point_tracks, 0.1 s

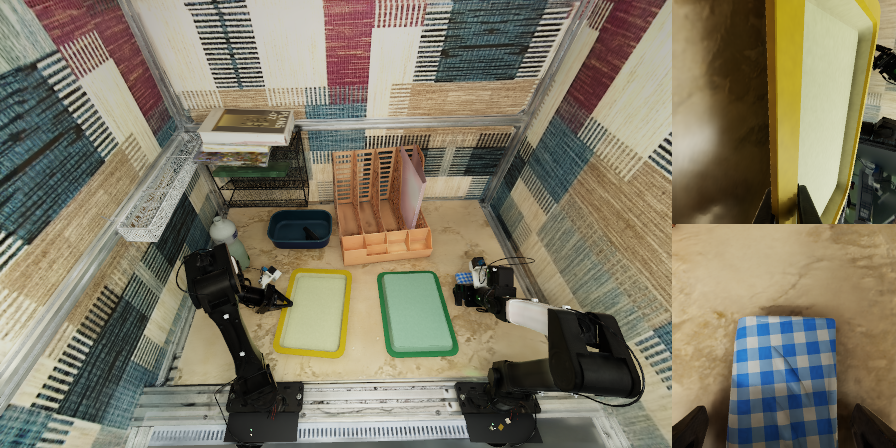R 444 221 943, 2 5 100, 100 -3 -2, 91. L -158 262 923, 88 32 34, 47 -54 -70, 11. Camera 882, -3 -66 -75
0: (488.3, 298.2, 0.823)
1: (452.8, 291.0, 0.944)
2: (486.3, 290.1, 0.942)
10: (251.0, 295.7, 0.883)
11: (289.0, 302.8, 0.912)
12: (285.7, 306.1, 0.934)

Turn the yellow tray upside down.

0: (490.8, 299.2, 0.807)
1: (454.0, 296.0, 0.925)
2: (488.1, 295.7, 0.925)
10: (250.8, 295.2, 0.881)
11: (288.4, 302.7, 0.914)
12: (286.3, 304.9, 0.928)
